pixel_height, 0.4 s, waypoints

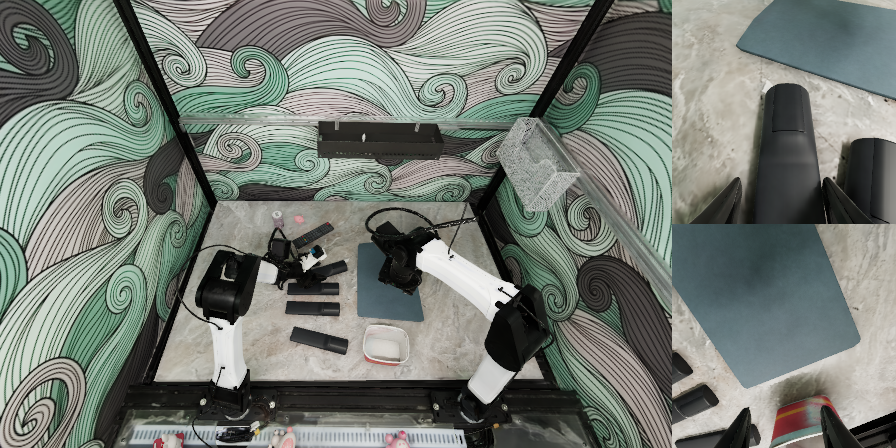R 189 754 402, 6 99 13, 88 1 -47, 50. L -40 883 523, 77 56 31, 38 1 -93, 55. Camera 901, 1 77 64, 100 -2 0

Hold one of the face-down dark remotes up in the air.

R396285147500500500499 L320272016498500500445
